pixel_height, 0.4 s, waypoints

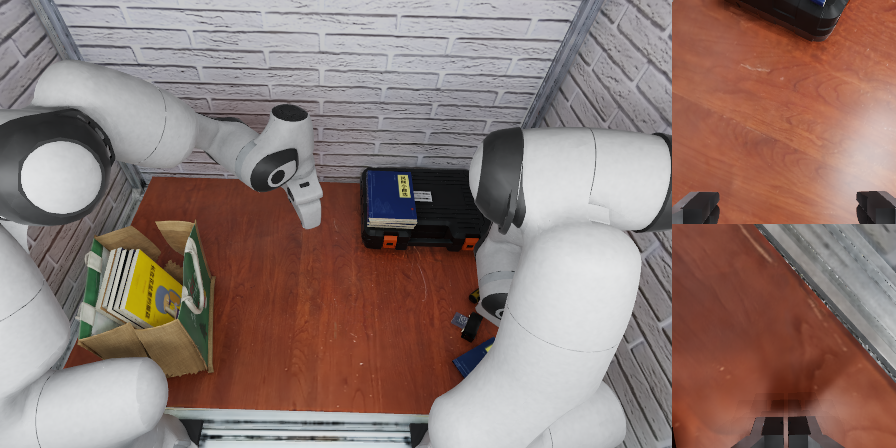R 442 869 361, 0 100 1, 75 1 -66, 2. L -75 706 619, 0 100 0, 42 0 -91, 76. Camera 891, 2 78 63, 100 -3 0

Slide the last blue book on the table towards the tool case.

R509339013499500500502 L298210186500500500501
